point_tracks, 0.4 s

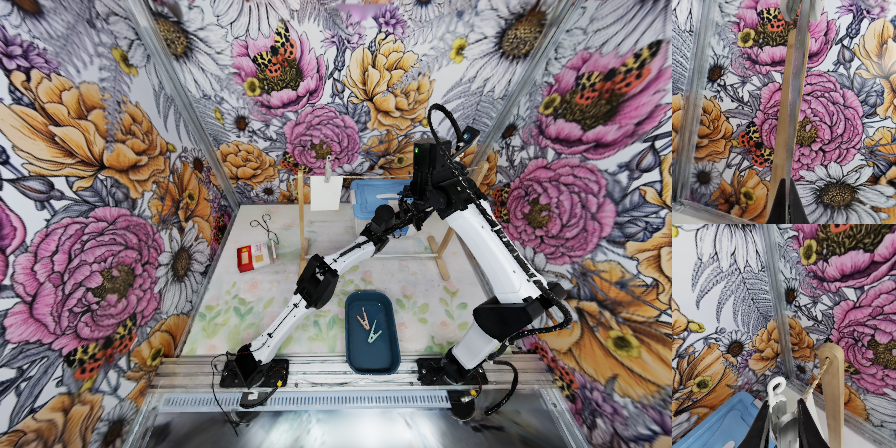R 329 -167 570, 71 -45 54, 68 64 -37, 19. L 329 -59 683, 92 -37 -14, 13 61 -78, 1. Camera 795, 0 -65 -76
0: (435.4, 178.0, 0.506)
1: (449.0, 159.9, 0.578)
2: (461.6, 167.5, 0.563)
10: (400.5, 219.6, 0.700)
11: (437.1, 207.9, 0.675)
12: (433.9, 204.3, 0.692)

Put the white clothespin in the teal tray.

0: (447.5, 176.6, 0.485)
1: (449.7, 155.9, 0.566)
2: (462.5, 161.1, 0.556)
10: (400.5, 219.6, 0.700)
11: (437.0, 207.7, 0.675)
12: (434.0, 204.4, 0.691)
